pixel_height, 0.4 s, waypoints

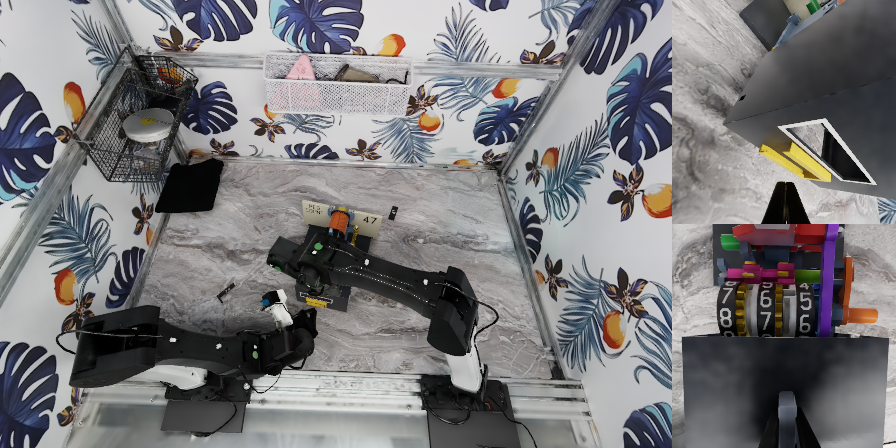R -12 781 365, 7 93 35, 97 1 -23, 10. L -43 864 313, 42 49 76, 64 -75 14, 0. Camera 936, 2 83 56, 100 -2 0

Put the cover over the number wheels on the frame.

R324280155500500500490 L313312072500499500500
